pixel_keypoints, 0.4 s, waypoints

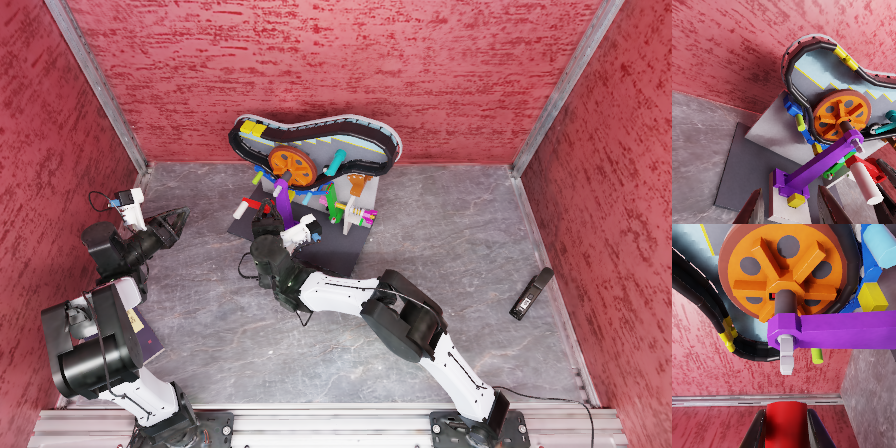R -157 -37 946, -15 -81 57, -2 57 82, 24. L -351 -25 930, 53 -63 57, 69 -7 -72, 35. Camera 962, 3 -57 -82

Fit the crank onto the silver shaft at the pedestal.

R438538508434469516435476496 L304536500350482503342485497
